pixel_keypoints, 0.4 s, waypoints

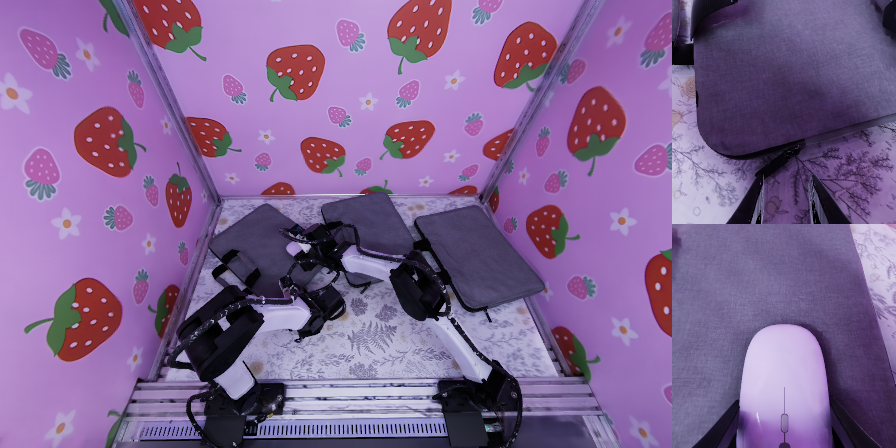R -116 105 996, -55 7 83, 65 -58 48, 58. L -136 257 890, -42 2 91, 83 -40 39, 31. Camera 879, -1 -64 -77

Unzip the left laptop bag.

R484547503460555504474537499 L470638513464616510453627515
